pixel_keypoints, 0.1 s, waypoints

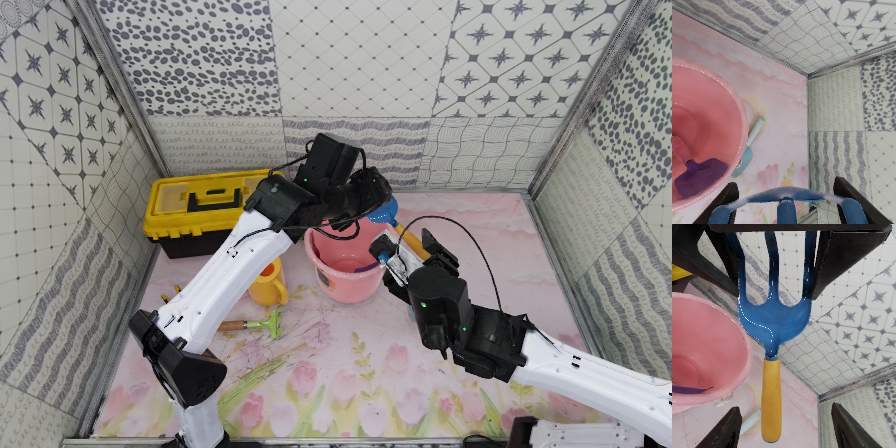R 137 40 686, -7 -63 77, 69 -59 -42, 67. L 67 -45 714, 55 -6 83, 72 -47 -51, 71. Camera 889, 0 -63 -78

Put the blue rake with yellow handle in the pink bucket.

R590619505556562509595519504 L488450471544446470522449453
